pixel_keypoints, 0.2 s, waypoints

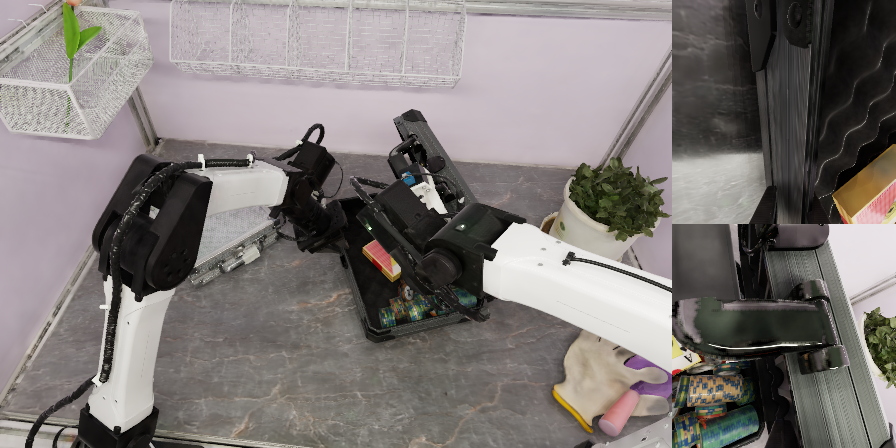R 174 13 648, 39 -20 90, 82 -37 -44, 0. L 9 43 864, 48 49 73, 84 -49 -23, 16. Camera 721, 0 -66 -75

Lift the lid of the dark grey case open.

R702484466673485484687482491 L473487500509529502500535498
